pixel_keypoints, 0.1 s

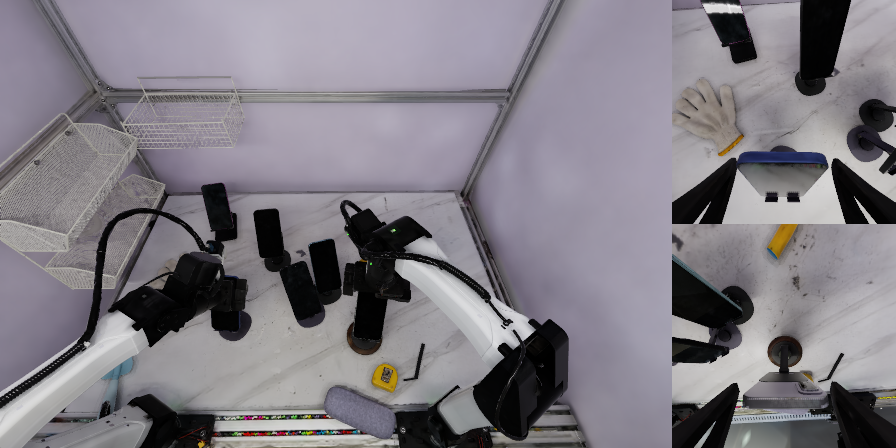R 86 158 679, -3 53 85, 99 11 -3, 93. L -270 153 711, 3 3 100, 100 7 -4, 93. Camera 795, 1 -64 -77

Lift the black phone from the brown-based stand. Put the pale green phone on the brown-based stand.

R545571502513597501561605502 L365611502412598501367591502
